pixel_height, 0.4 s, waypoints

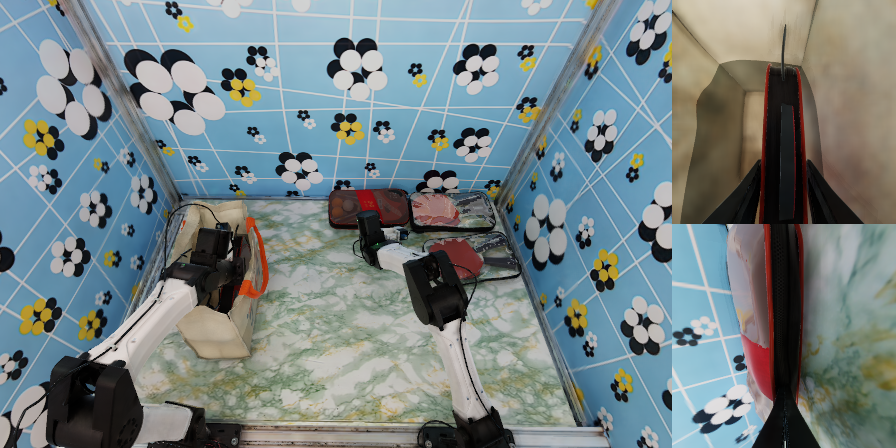R 105 892 711, 3 54 84, 0 84 -54, 0. L -269 760 468, 0 80 59, 100 -2 3, 42. Camera 914, 0 78 63, 100 1 0

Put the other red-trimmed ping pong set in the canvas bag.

R369227011501497501501 L218244277493501502501
